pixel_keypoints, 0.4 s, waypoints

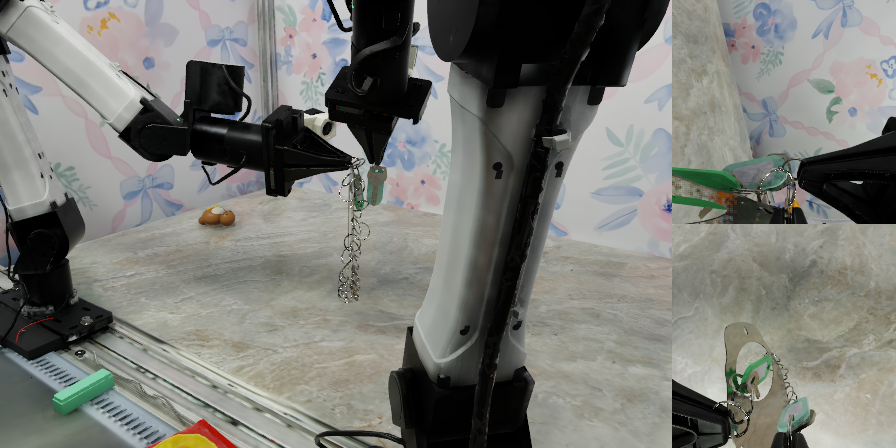R 47 -85 639, 2 68 74, 94 24 -24, 2. L 4 -77 669, 94 19 -27, 1 -83 -56, 2. Camera 361, -1 -95 -31

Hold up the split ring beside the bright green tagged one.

R534260524524390522537394524 L416385500503397502503416498
